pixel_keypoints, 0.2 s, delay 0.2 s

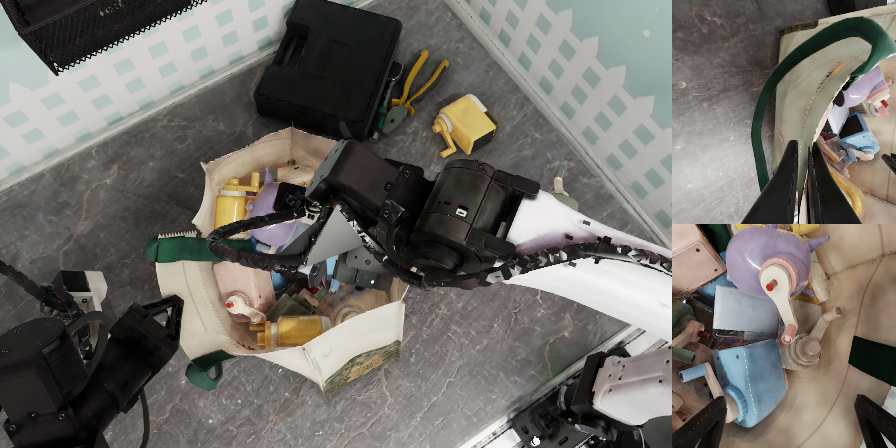R 31 -4 650, -23 -5 97, 24 -97 1, 94. L -192 98 639, 27 -48 83, 60 -59 -54, 5. Camera 820, 0 -35 -94

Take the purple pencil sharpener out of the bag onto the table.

R522526545461558528498423518 L274735500341619502333632498
